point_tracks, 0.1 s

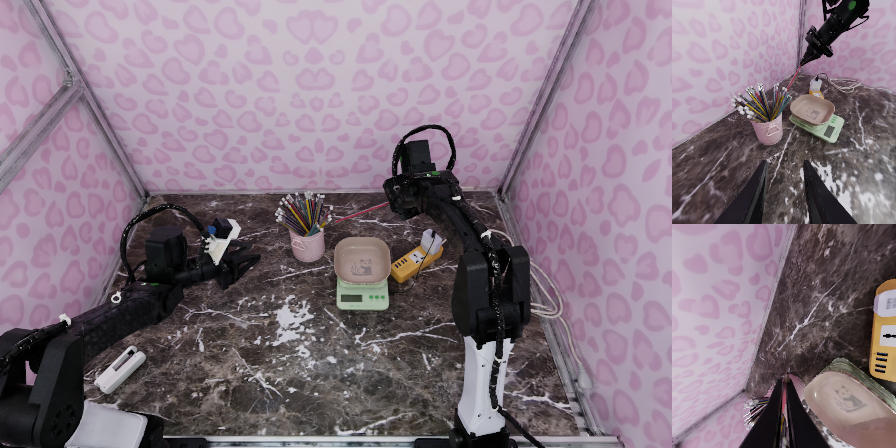R 146 -60 959, -15 4 99, 37 93 2, 5. L -189 64 855, 78 -24 58, 59 61 -53, 38. Camera 886, -2 -64 -76
0: (410.9, 194.2, 0.840)
1: (392.8, 195.1, 0.959)
2: (396.5, 204.4, 0.959)
10: (197.7, 269.5, 0.785)
11: (257.2, 261.7, 0.840)
12: (244.9, 244.6, 0.871)

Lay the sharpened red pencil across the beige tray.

0: (407.3, 202.8, 0.835)
1: (395.9, 211.0, 0.954)
2: (397.7, 218.8, 0.951)
10: (197.7, 269.4, 0.785)
11: (257.2, 261.6, 0.840)
12: (244.9, 244.5, 0.871)
